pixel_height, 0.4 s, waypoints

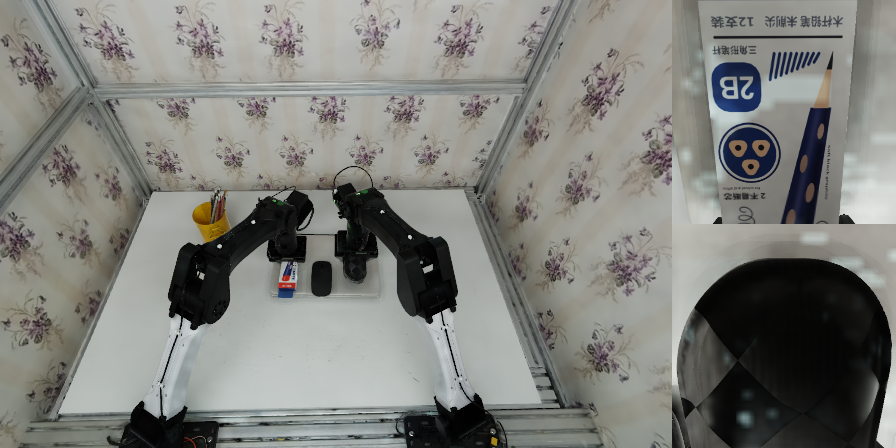R 59 821 560, -3 100 6, 100 3 1, 63. L -123 838 561, 0 99 13, 100 0 -1, 46. Camera 876, 1 77 64, 100 -1 0

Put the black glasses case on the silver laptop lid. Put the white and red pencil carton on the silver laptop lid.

R356259036503502497487 L290261031502499501489
